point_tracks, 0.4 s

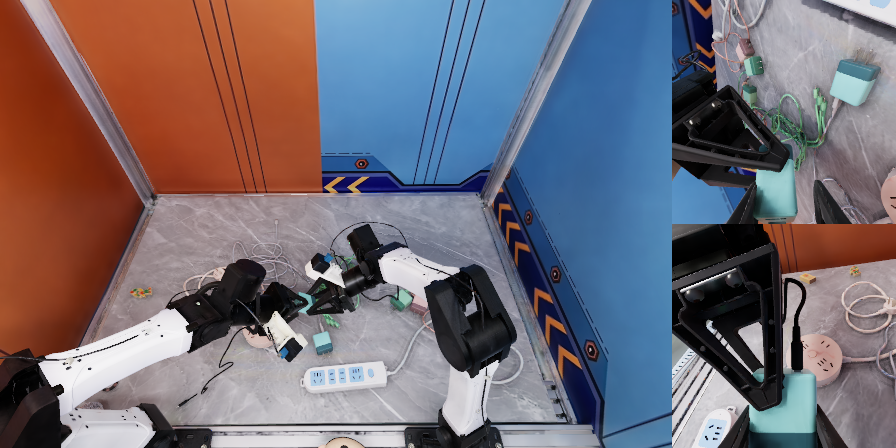R -57 182 809, -88 47 10, -22 -59 78, 39. L -85 187 790, 66 14 74, -57 73 38, 38. Camera 875, 0 -65 -76
0: (357.5, 279.9, 0.797)
1: (313.4, 313.6, 0.786)
2: (309.1, 293.9, 0.833)
10: (253.3, 309.8, 0.701)
11: (291.2, 315.9, 0.801)
12: (305.1, 299.2, 0.779)

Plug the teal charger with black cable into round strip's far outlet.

0: (357.5, 280.4, 0.797)
1: (313.0, 312.3, 0.790)
2: (309.4, 296.3, 0.828)
10: (254.2, 306.6, 0.699)
11: (292.0, 312.5, 0.799)
12: (305.9, 295.9, 0.777)
